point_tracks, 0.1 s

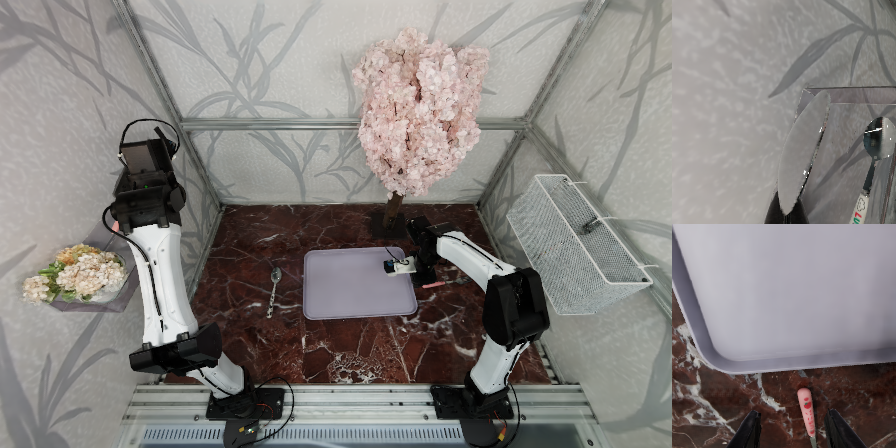R 258 178 893, -3 63 78, 2 -78 63, 38. L -446 -81 614, -77 -15 62, 56 29 77, 2. Camera 890, -1 -64 -77
0: (426.1, 259.4, 0.799)
1: (417.1, 287.2, 0.874)
2: (414.2, 271.0, 0.911)
10: (155.7, 192.2, 0.539)
11: (141.7, 189.7, 0.622)
12: (130.4, 185.8, 0.605)

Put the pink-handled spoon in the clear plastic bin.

0: (427.7, 258.9, 0.807)
1: (422.7, 287.4, 0.879)
2: (418.7, 271.2, 0.917)
10: (151.8, 197.0, 0.560)
11: (139.7, 197.7, 0.645)
12: (129.7, 194.8, 0.630)
